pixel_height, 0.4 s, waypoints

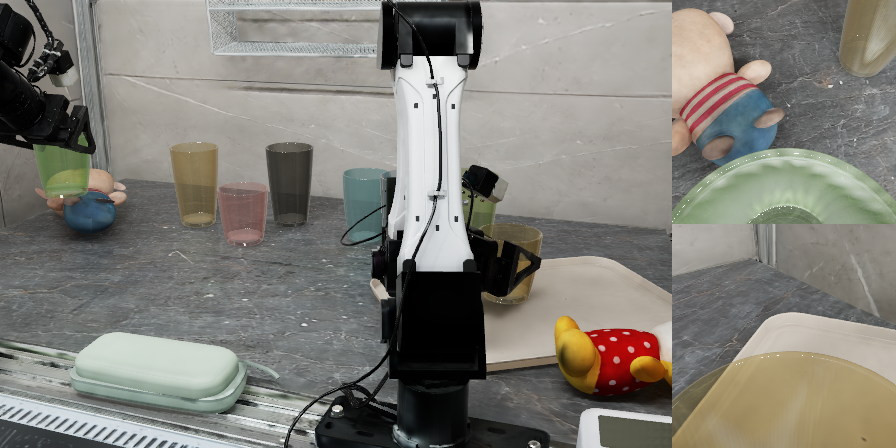R 232 338 902, 85 15 51, 52 -1 -86, 79. L -412 225 1070, 24 67 70, 95 0 -32, 83. Camera 403, 0 31 95, 100 0 0

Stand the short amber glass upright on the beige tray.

R507252065501498501459 L063146177500500500460
